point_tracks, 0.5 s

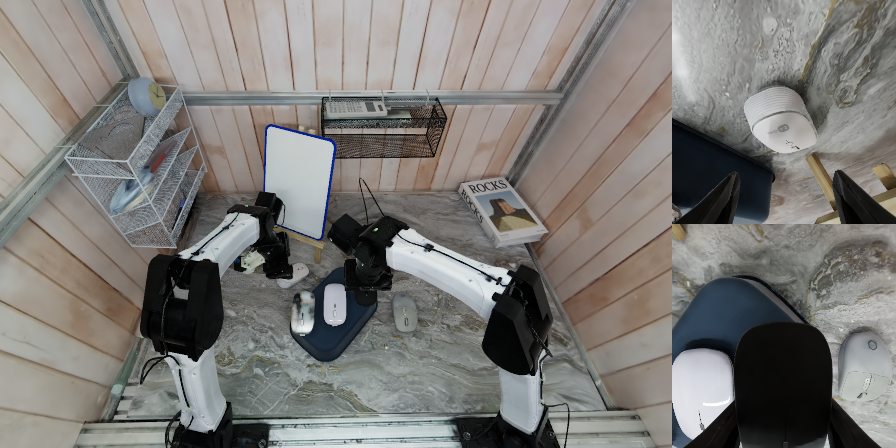R 73 152 751, 1 49 87, 100 -2 0, 55. L -137 114 838, 24 52 82, -20 -80 57, 67. Camera 800, 0 -63 -77
0: (369.7, 267.0, 0.646)
1: (350.2, 284.8, 0.751)
2: (380.4, 284.3, 0.751)
10: (268.4, 245.1, 0.739)
11: (285.2, 251.7, 0.862)
12: (288.5, 279.1, 0.813)

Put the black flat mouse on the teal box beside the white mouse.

0: (368.6, 272.6, 0.657)
1: (351.5, 289.7, 0.761)
2: (377.1, 289.1, 0.761)
10: (268.4, 245.1, 0.739)
11: (285.3, 251.6, 0.862)
12: (288.5, 279.1, 0.813)
